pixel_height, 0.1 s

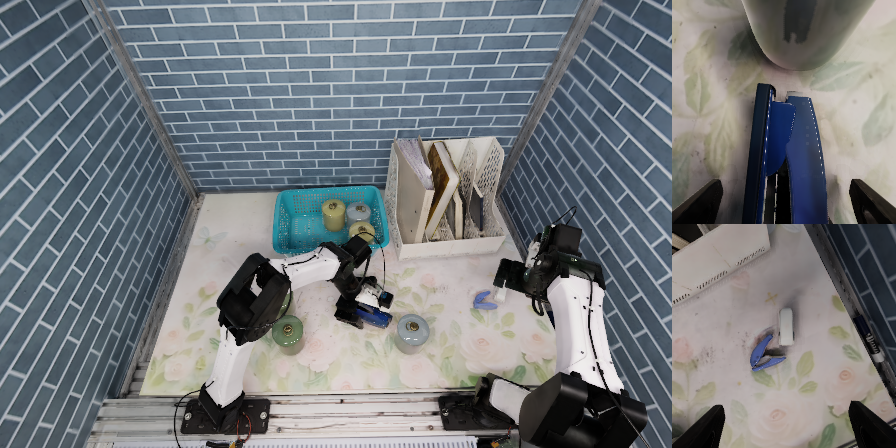R 439 710 375, 17 91 37, 91 0 -41, 90. L 68 855 376, 44 87 -24, -46 -1 -89, 89. Camera 883, -1 78 63, 100 2 0

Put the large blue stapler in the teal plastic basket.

R520285173 L365312021500499502497
